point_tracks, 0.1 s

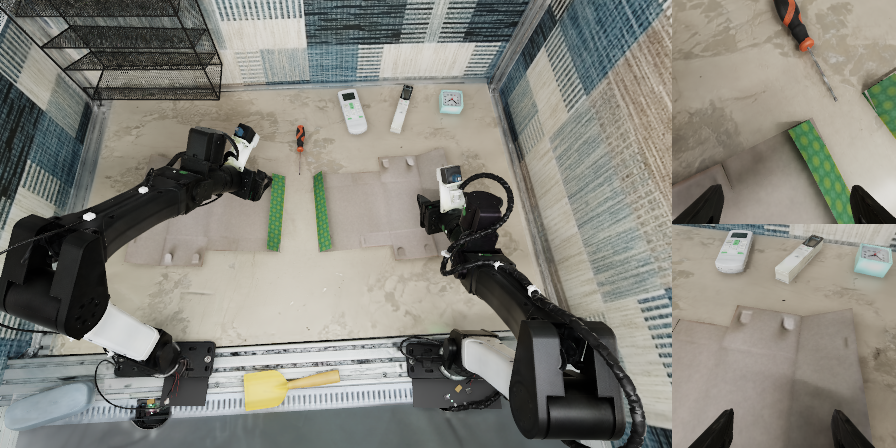R 224 -63 802, -19 -58 79, 97 -22 7, 61. L -193 -114 832, 36 -18 91, 88 38 -28, 77. Camera 807, 1 -37 -93
0: (458.3, 227.7, 0.707)
1: (417.2, 200.3, 0.799)
2: (450.9, 192.9, 0.805)
10: (220.6, 179.2, 0.722)
11: (271.3, 183.0, 0.818)
12: (237.8, 168.9, 0.845)

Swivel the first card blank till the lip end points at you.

0: (453.3, 224.5, 0.700)
1: (408.0, 213.2, 0.799)
2: (431.1, 202.7, 0.813)
10: (246.3, 168.0, 0.721)
11: (292.9, 188.0, 0.812)
12: (265.3, 171.9, 0.848)
